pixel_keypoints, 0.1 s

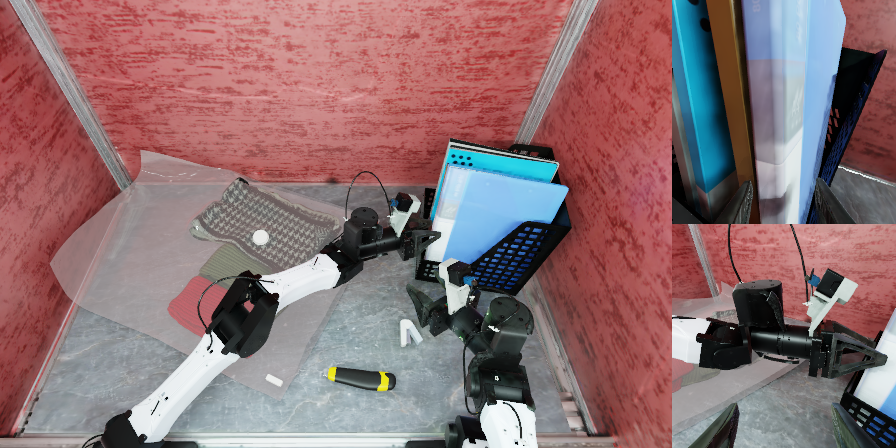R 173 115 761, -50 -55 67, 87 -38 33, 60. L 222 13 915, 96 -21 17, 26 59 -76, 46. Camera 872, 1 -64 -77

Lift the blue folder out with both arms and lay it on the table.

R633655500573600501603576499 L548527501604524498589496504
